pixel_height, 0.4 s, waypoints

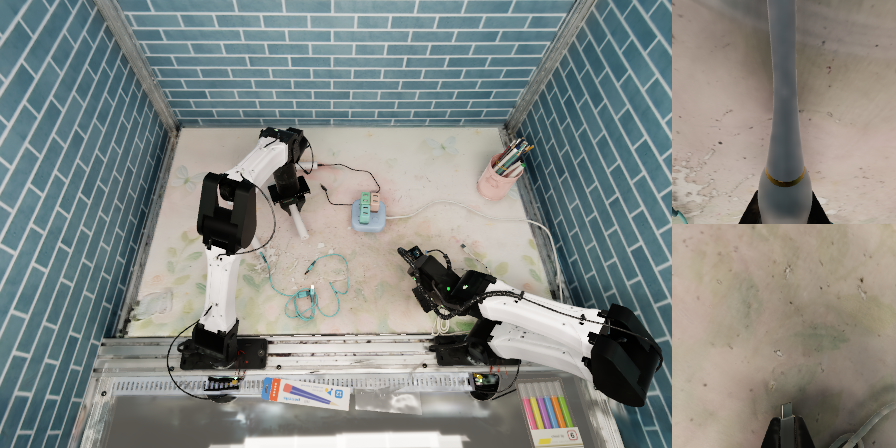R 244 896 319, -4 89 45, 86 -20 47, 8. L -109 872 533, 8 98 -16, 93 -2 37, 23. Camera 930, 1 87 49, 100 -1 0

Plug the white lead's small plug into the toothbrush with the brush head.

R415273077505482512492 L316216084499478495477
